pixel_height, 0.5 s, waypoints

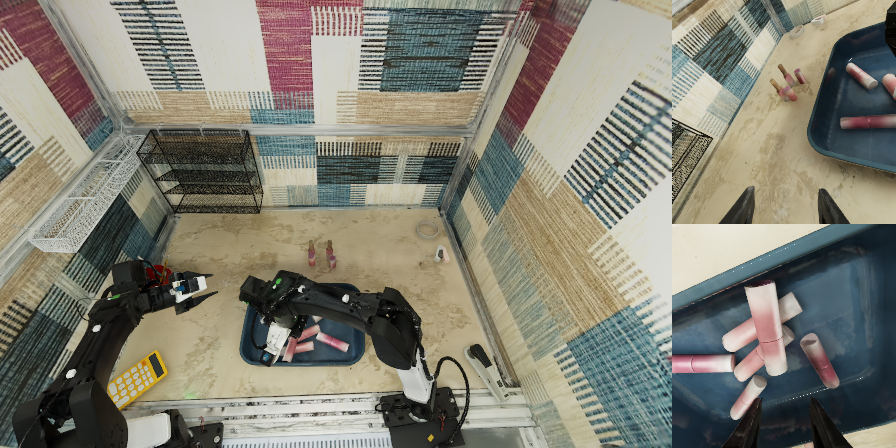R -114 794 320, -3 99 13, -93 -7 36, 35. L -328 708 399, 72 43 55, 31 50 -80, 45. Camera 911, 1 75 66, 100 -2 0

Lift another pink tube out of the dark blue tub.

R293330108499485491501 L210285203500500500499
